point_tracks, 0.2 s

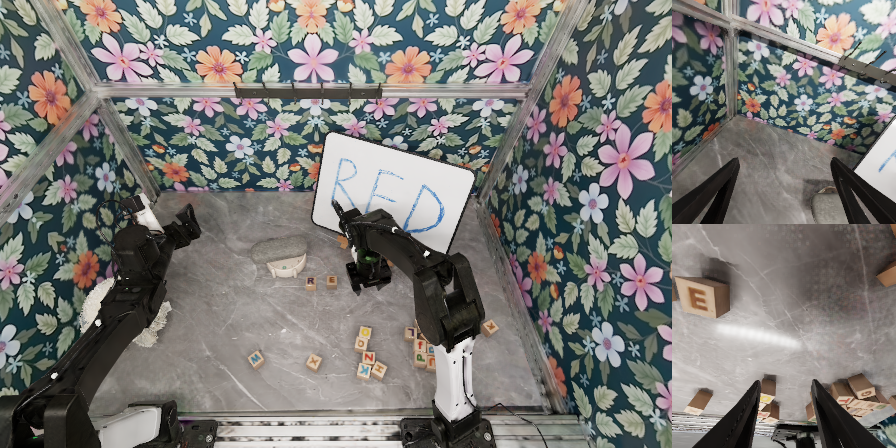R 84 171 917, 4 69 73, 96 -22 16, 52. L -384 -20 806, -11 -67 73, 95 -30 -13, 93. Camera 895, 0 -63 -78
0: (368.8, 260.9, 0.830)
1: (354.7, 291.9, 0.912)
2: (380.4, 285.0, 0.923)
10: (157.4, 253.2, 0.718)
11: (192.7, 208.1, 0.799)
12: (149.9, 222.8, 0.813)

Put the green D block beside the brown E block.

0: (386.7, 263.0, 0.812)
1: (370.1, 294.2, 0.893)
2: (393.7, 283.4, 0.913)
10: (157.4, 253.1, 0.718)
11: (192.6, 208.1, 0.799)
12: (149.8, 222.7, 0.813)
